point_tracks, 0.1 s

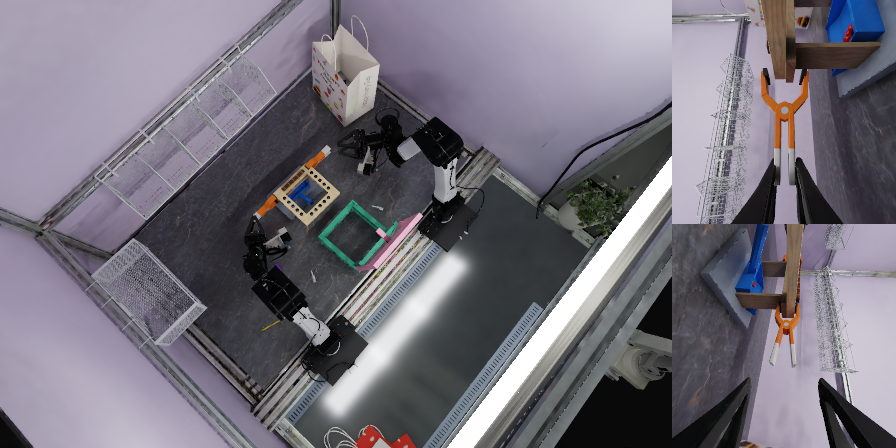R 17 -265 1504, -98 18 3, -7 -24 -97, 66. L -270 -13 1439, -13 -96 27, -1 27 96, 17. Camera 1498, 0 -27 -96
0: (374.9, 141.5, 1.500)
1: (341.7, 152.9, 1.545)
2: (340.2, 142.8, 1.462)
10: (257.7, 255.1, 1.406)
11: (255.8, 221.5, 1.456)
12: (253.9, 218.4, 1.421)

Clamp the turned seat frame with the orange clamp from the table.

0: (374.9, 141.5, 1.500)
1: (341.7, 152.9, 1.545)
2: (340.1, 142.8, 1.462)
10: (259.2, 253.3, 1.408)
11: (256.8, 219.2, 1.449)
12: (255.8, 217.5, 1.430)
